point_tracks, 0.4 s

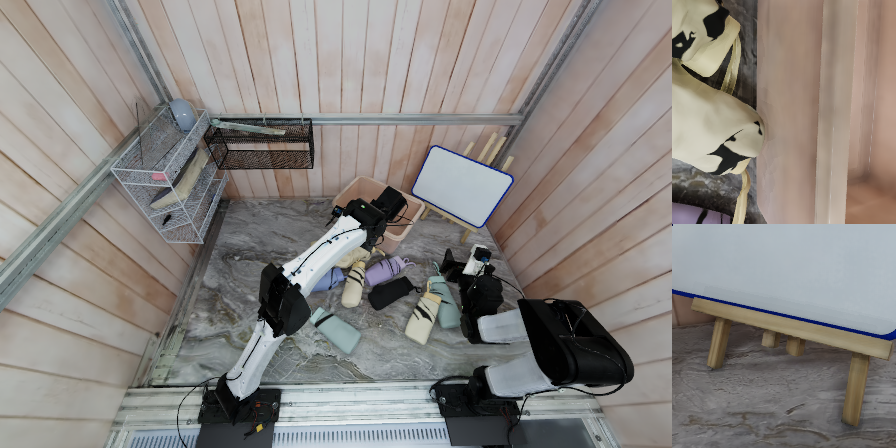R 404 99 786, 20 -69 69, 98 18 -11, 85. L 99 20 776, 5 8 100, 48 -88 5, 61. Camera 800, 0 -63 -77
0: (469.8, 288.2, 0.703)
1: (446.5, 252.0, 0.792)
2: (480.8, 258.3, 0.780)
10: (371.0, 227.8, 0.657)
11: (373.7, 219.1, 0.778)
12: (361.4, 241.8, 0.774)

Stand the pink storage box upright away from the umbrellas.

10: (372.3, 224.2, 0.659)
11: (374.7, 213.0, 0.778)
12: (362.3, 235.3, 0.780)
